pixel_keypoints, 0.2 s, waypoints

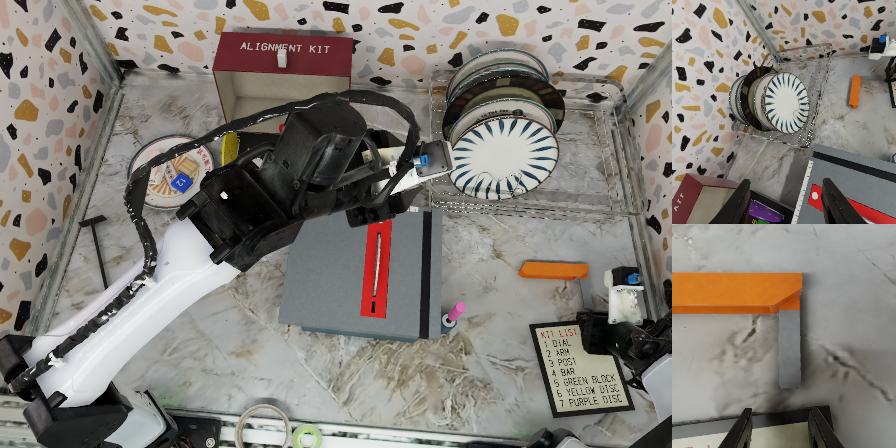R 463 169 877, -1 -17 98, 100 7 2, 37. L 88 -67 600, 74 -21 64, 25 97 3, 48. Camera 887, 1 -43 -90

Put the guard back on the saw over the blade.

R801672497747624496775625495 L501442506578460505565381505
